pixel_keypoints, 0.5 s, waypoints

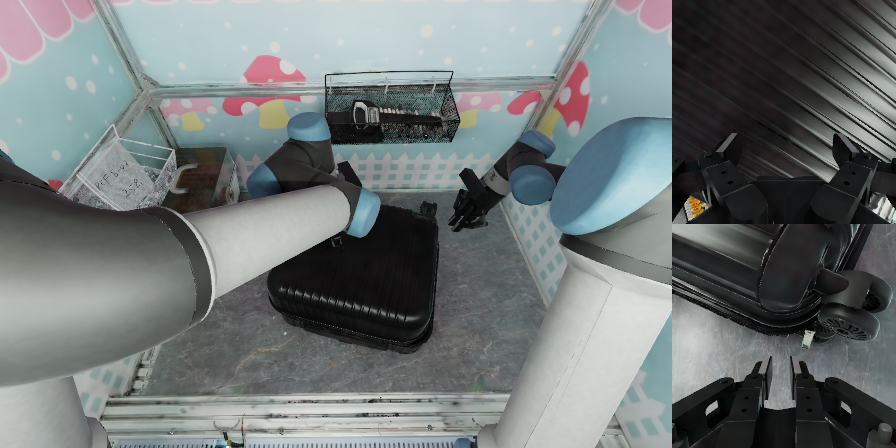R 344 -1 902, -38 63 68, -17 -77 62, 17. L -12 16 787, 14 67 73, 31 67 -68, 80. Camera 880, -1 -63 -78

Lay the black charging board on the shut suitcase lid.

R652453462626507466619488473 L414446597435515589424478585
